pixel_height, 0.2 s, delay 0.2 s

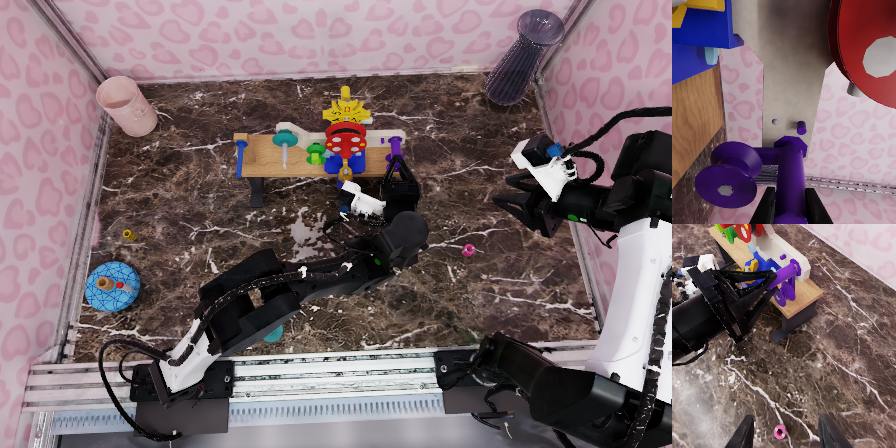R 281 599 277, -61 65 46, 61 0 79, 41. L 117 684 374, 1 2 100, -7 -100 2, 18. Camera 879, 0 94 34, 100 0 0

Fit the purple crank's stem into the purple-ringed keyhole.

R507191279500500500499 L396162192502499494485
